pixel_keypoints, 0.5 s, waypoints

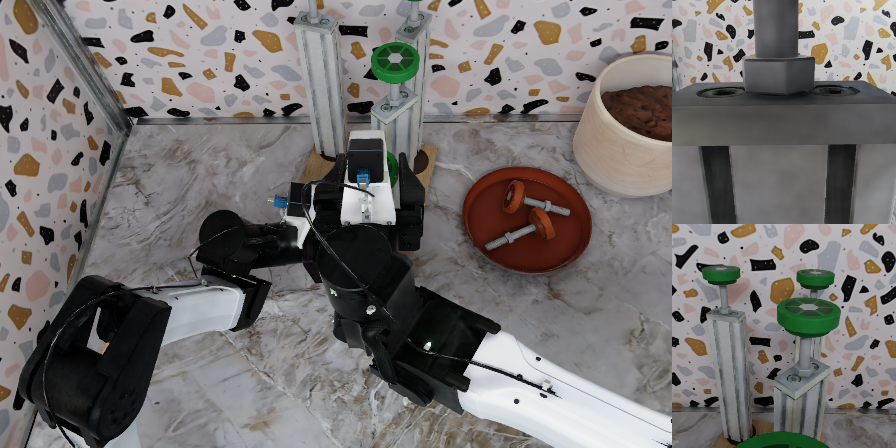R 39 -63 588, 7 -83 55, 99 0 -11, 58. L 50 9 699, 97 -13 -20, 1 86 -52, 61. Camera 853, -8 -51 -85

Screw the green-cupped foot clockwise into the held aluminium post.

R494558514507410508569437489 L453530498541532514539491484
